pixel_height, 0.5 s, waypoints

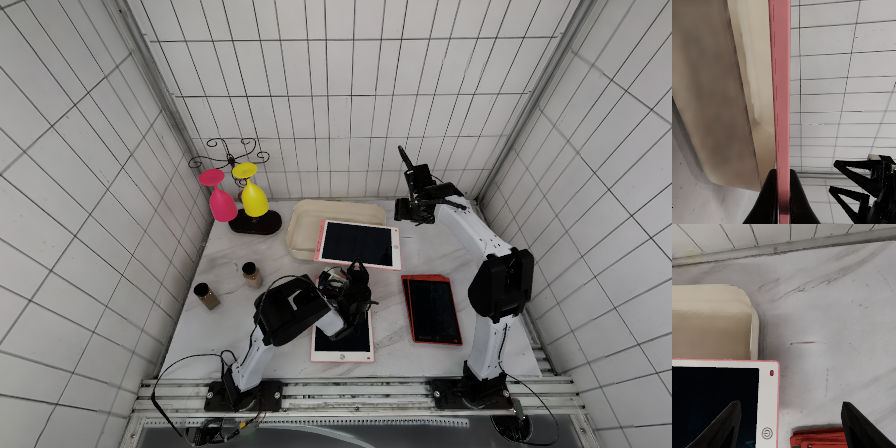R 236 693 602, 1 86 51, 99 4 -9, 71. L 62 781 480, 8 8 99, 6 -100 7, 5. Camera 892, -1 77 63, 100 1 0

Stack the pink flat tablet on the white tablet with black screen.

R410215199500500500499 L352260175497539501495
